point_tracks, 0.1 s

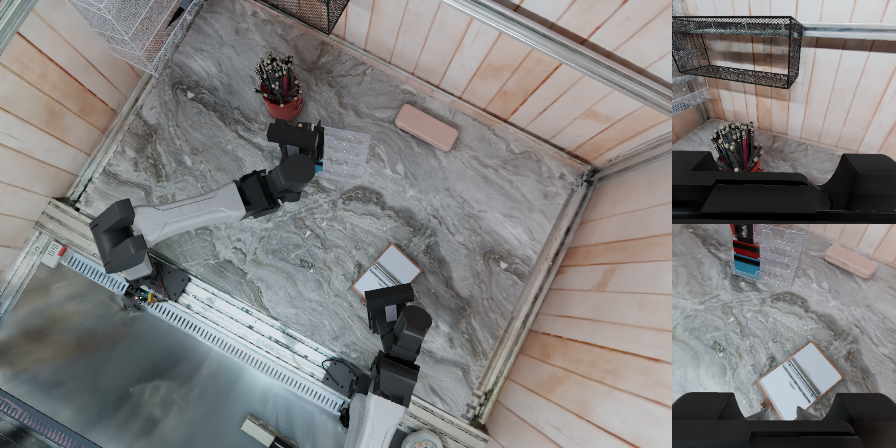R 103 177 1049, -14 -58 80, 98 -18 3, 31. L -61 -218 1010, 20 -93 32, 98 19 -4, 47. Camera 1182, 0 -13 -99
0: (394.1, 344.3, 0.953)
1: (370.5, 304.5, 1.049)
2: (392.5, 300.3, 1.050)
10: (295.5, 172.6, 0.971)
11: (323.1, 126.2, 1.008)
12: (292.8, 120.5, 1.011)

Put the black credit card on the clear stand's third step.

0: (394.1, 344.3, 0.953)
1: (370.6, 304.5, 1.049)
2: (392.4, 300.3, 1.050)
10: (296.7, 172.9, 0.994)
11: (322.1, 127.7, 1.035)
12: (293.3, 122.4, 1.035)
